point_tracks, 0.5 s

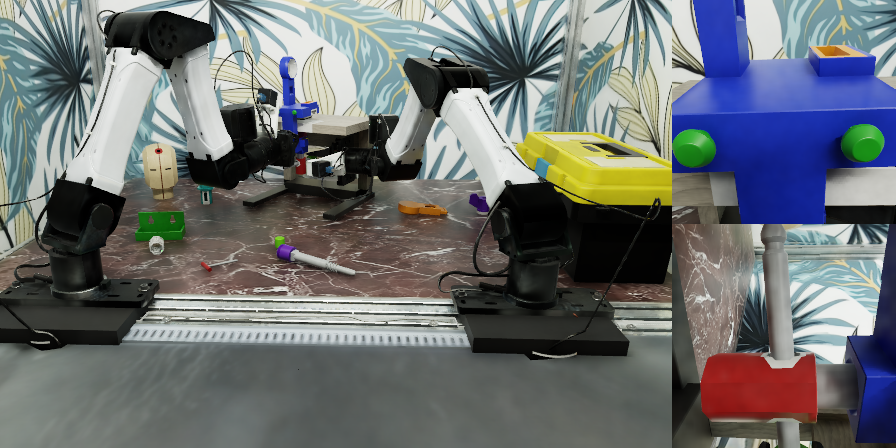R -52 -147 1217, -89 -10 45, -4 -95 -30, 18. L -97 -177 1131, 42 -36 83, 91 13 -40, 26. Camera 354, 0 -95 -32
0: (361.6, 161.0, 1.164)
1: (313.5, 166.8, 1.223)
2: (312.6, 150.2, 1.212)
10: (258.7, 153.6, 1.031)
11: (299.3, 140.1, 1.122)
12: (280.1, 138.6, 1.140)

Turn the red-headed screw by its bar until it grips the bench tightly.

0: (362.1, 158.5, 1.173)
1: (312.4, 164.6, 1.224)
2: (311.5, 149.0, 1.213)
10: (259.5, 155.4, 1.030)
11: (295.5, 142.9, 1.126)
12: (287.3, 142.1, 1.135)
